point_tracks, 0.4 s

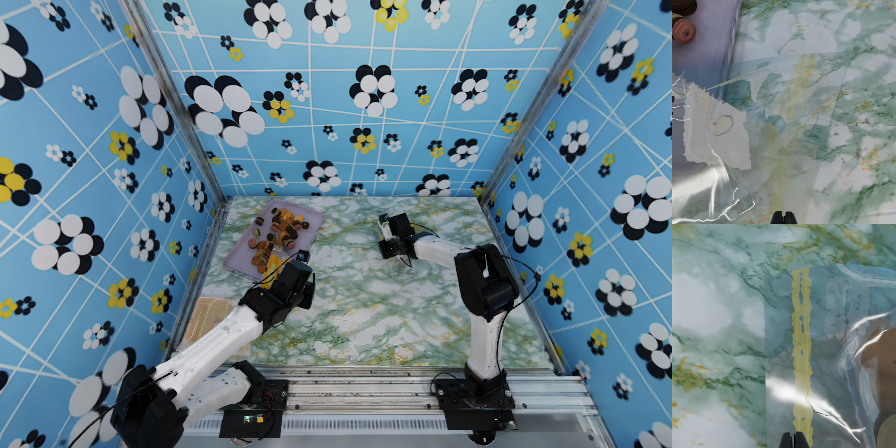R 188 85 1030, -18 11 98, 93 -31 20, 2. L -98 184 814, 16 0 99, 96 22 -15, 2. Camera 886, -1 -63 -77
0: (398.8, 245.7, 0.913)
1: (383.4, 247.6, 1.028)
2: (388.7, 245.6, 1.033)
10: (289.9, 296.5, 0.696)
11: (306.5, 287.0, 0.812)
12: (299.5, 285.1, 0.816)

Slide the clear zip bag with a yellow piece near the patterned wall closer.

0: (383.5, 261.5, 0.862)
1: (365.1, 264.0, 0.970)
2: (369.6, 261.3, 0.977)
10: (278.6, 325.8, 0.666)
11: (302.0, 320.1, 0.776)
12: (295.5, 320.8, 0.781)
